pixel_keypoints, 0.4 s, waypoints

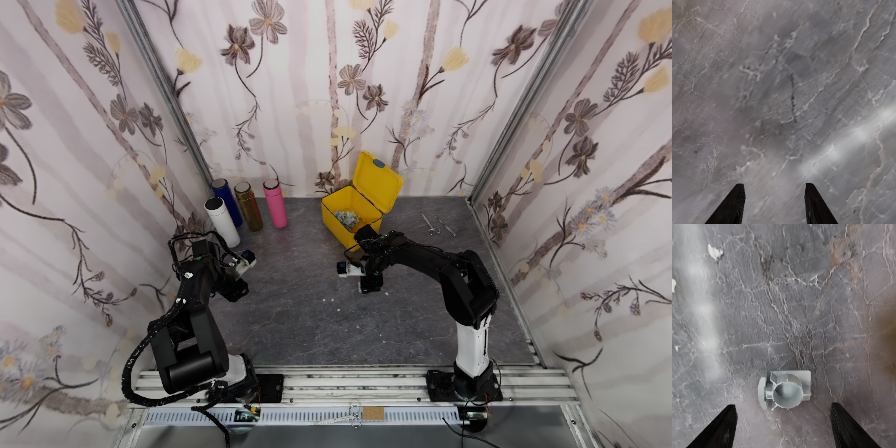R 99 201 940, -22 62 75, 2 -77 64, 65. L -309 209 884, 19 38 91, 82 45 -36, 41. Camera 897, 1 -63 -77

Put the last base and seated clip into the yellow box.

R539567522528611517527574523 L384586500413604498398587502
